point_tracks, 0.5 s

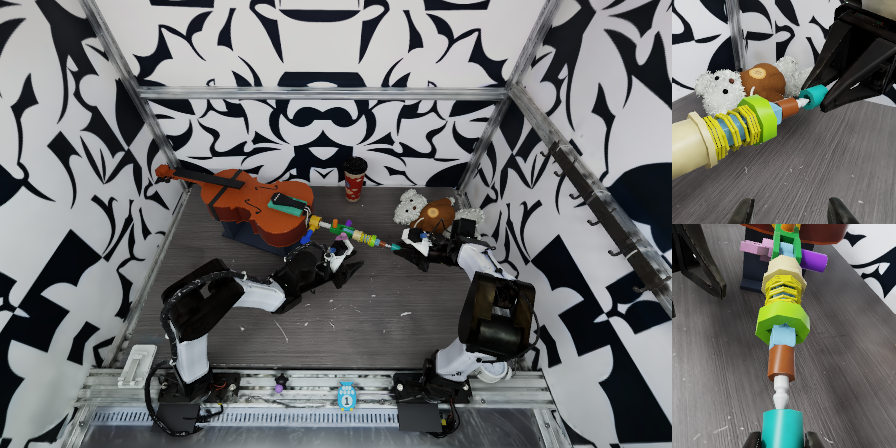R 186 73 879, -84 -7 53, 31 -86 39, 18. L 59 100 860, 86 -32 41, 50 70 -51, 35. Camera 897, 1 -61 -79
0: (440.4, 253.4, 0.815)
1: (397.2, 254.4, 0.872)
2: (400.2, 242.8, 0.887)
10: (320.1, 274.4, 0.812)
11: (361.6, 265.8, 0.846)
12: (351.5, 251.5, 0.874)

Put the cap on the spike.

0: (436.8, 252.4, 0.815)
1: (394.6, 250.9, 0.875)
2: (396.2, 244.9, 0.883)
